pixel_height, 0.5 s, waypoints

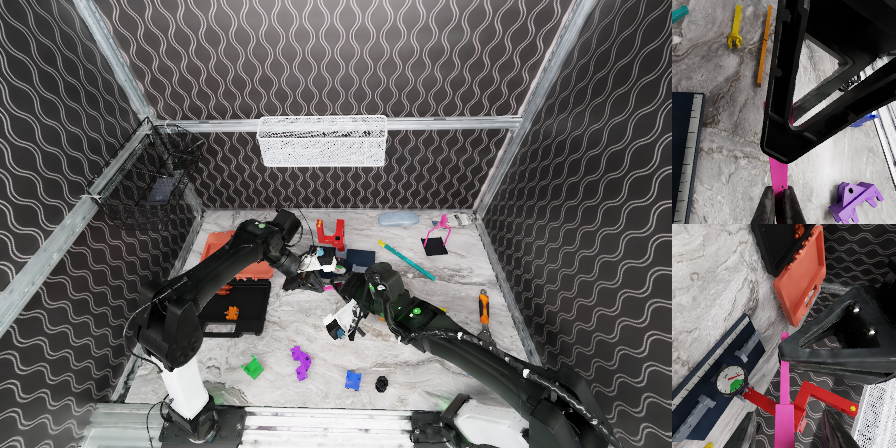R -9 662 363, -67 49 56, -46 -86 20, 42. L -61 684 374, 67 71 -22, -15 -16 -98, 8. Camera 870, -2 75 66, 100 3 0

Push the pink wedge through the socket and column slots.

R340287204500503502499 L320288186500500501492
